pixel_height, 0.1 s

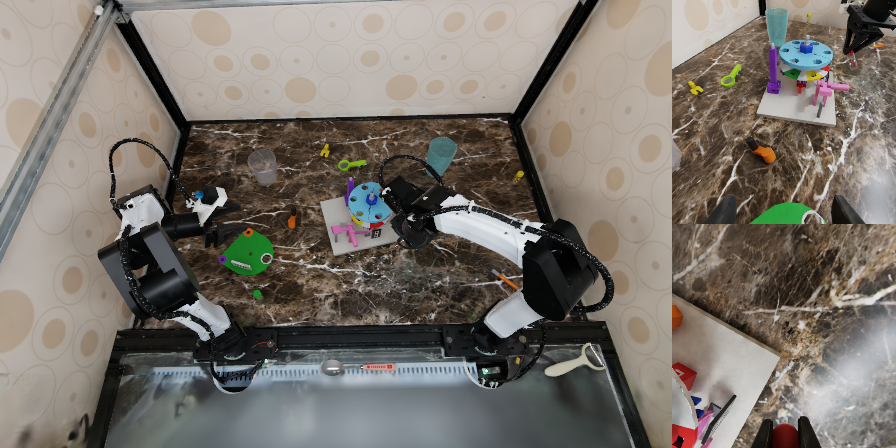R 176 831 410, 6 96 28, 66 17 -74, 17. L -251 742 415, 85 38 36, 40 0 -92, 58. Camera 923, -2 88 47, 100 2 0

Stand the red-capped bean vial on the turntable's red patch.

R408222128526493484483 L238218181500500500501
